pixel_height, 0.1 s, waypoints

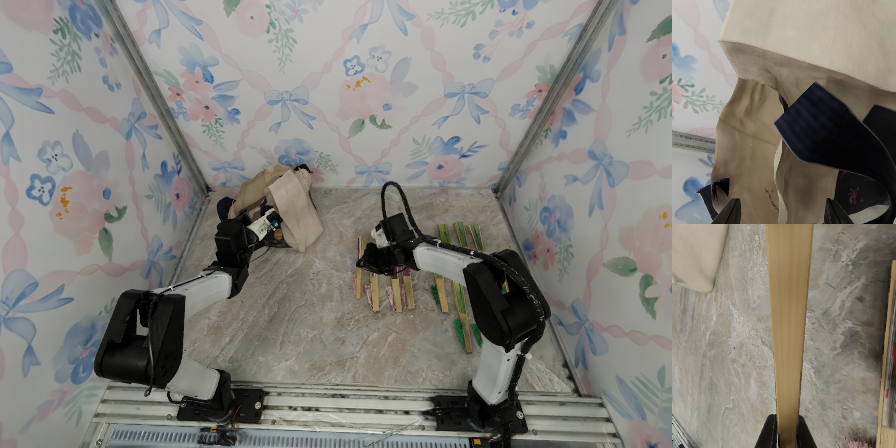R 55 779 459, -61 75 24, 77 64 -4, 9. L -270 668 551, -7 28 96, 47 86 -21, 50. Camera 850, -2 78 62, 100 3 0

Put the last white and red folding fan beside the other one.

R358270040501499505491 L235236209503498499501
